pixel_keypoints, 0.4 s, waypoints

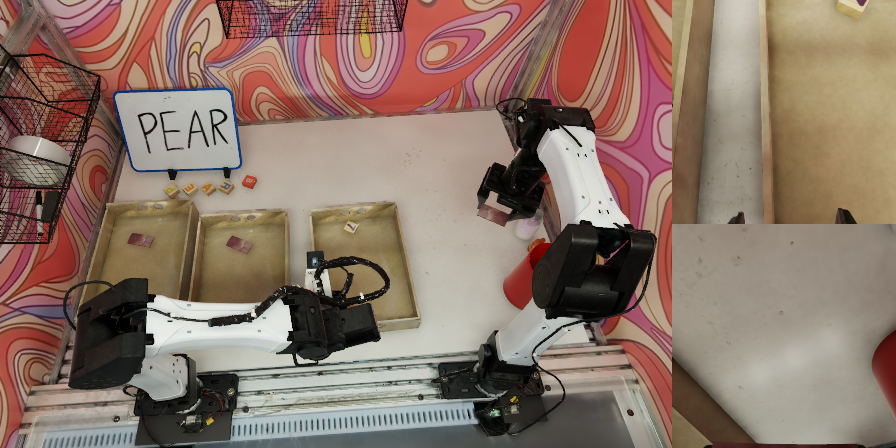R 326 -29 820, -7 50 86, 89 42 -18, 58. L -28 146 807, 0 -20 98, 100 -6 -1, 39. Camera 870, -2 -51 -86

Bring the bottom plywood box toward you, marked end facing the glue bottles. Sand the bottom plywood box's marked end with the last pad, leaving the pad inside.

R686425500650473496667485504 L479644510495601509463605505
